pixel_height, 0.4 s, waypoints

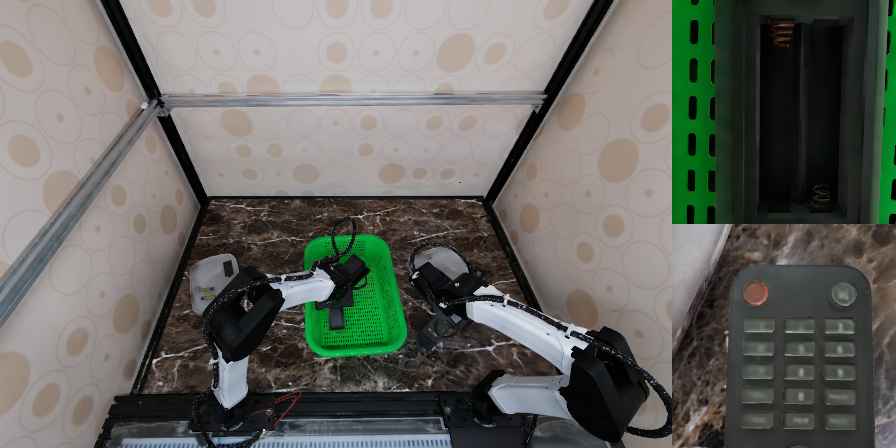R 324 770 362, 42 82 39, 67 1 -74, 73. L 0 851 423, -1 94 35, 99 -3 11, 63. Camera 881, 1 76 65, 100 -1 0

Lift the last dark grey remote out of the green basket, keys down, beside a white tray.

R454306141500502500501 L334300021499501502499
